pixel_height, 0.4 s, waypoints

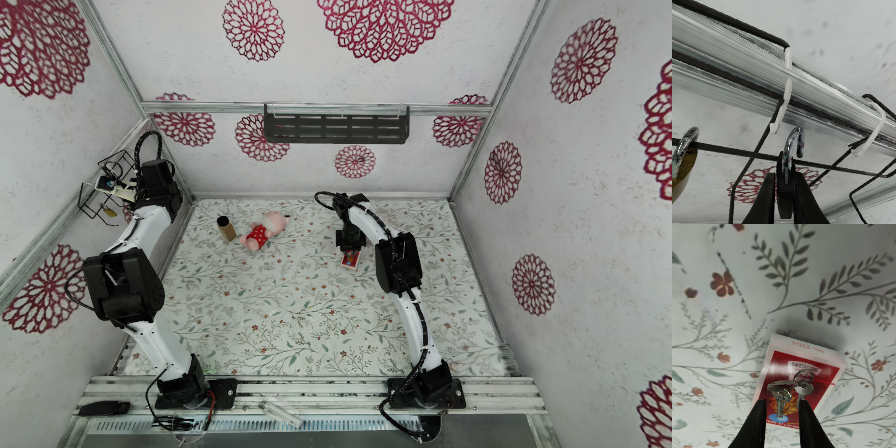R 56 834 574, 0 100 1, 100 0 1, 23. L -615 567 591, -95 18 26, 14 -50 85, 12. Camera 878, 1 76 65, 100 -1 0

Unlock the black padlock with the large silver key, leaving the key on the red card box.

R358253112505500502499 L124192315500501500488
